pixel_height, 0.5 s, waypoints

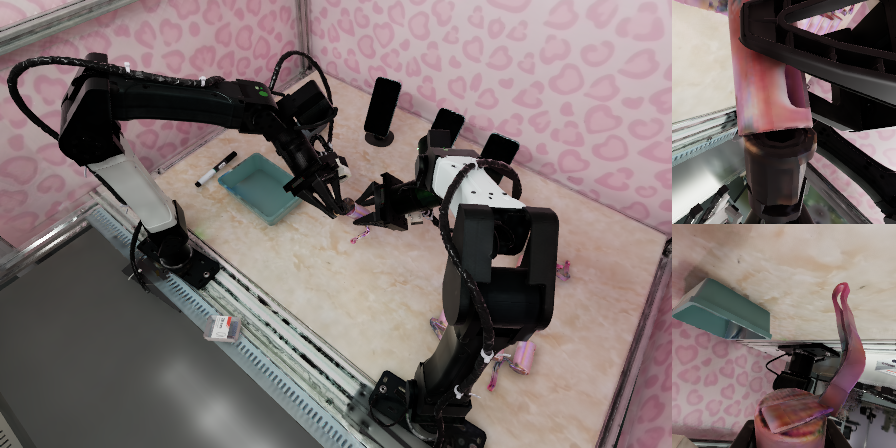R 50 596 452, -75 63 18, 2 29 -96, 31. L -1 539 417, 56 50 -66, 69 -72 4, 13. Camera 733, 0 81 58, 100 0 0

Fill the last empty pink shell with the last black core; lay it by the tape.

R356202157523483496469 L335209194501499500487
